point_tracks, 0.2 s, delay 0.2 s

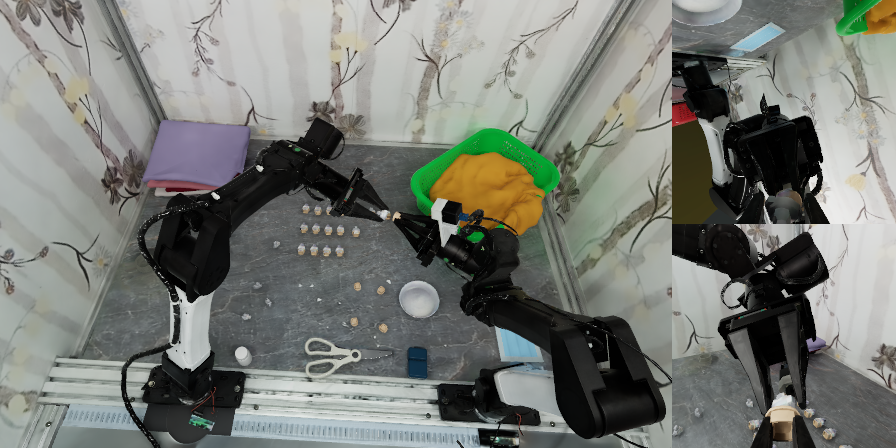R 133 -7 775, -84 -50 21, 53 -70 47, 13. L 89 -24 796, 86 49 10, 47 -86 21, 19. Camera 877, 2 -56 -83
0: (456.2, 251.1, 0.750)
1: (398.4, 226.4, 0.767)
2: (405.7, 214.9, 0.783)
10: (329.0, 182.8, 0.783)
11: (383.5, 204.1, 0.800)
12: (375.0, 220.4, 0.791)

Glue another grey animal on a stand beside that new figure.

0: (456.4, 251.2, 0.751)
1: (399.3, 225.4, 0.770)
2: (405.4, 216.1, 0.783)
10: (330.7, 181.7, 0.776)
11: (385.1, 203.9, 0.792)
12: (377.8, 218.1, 0.786)
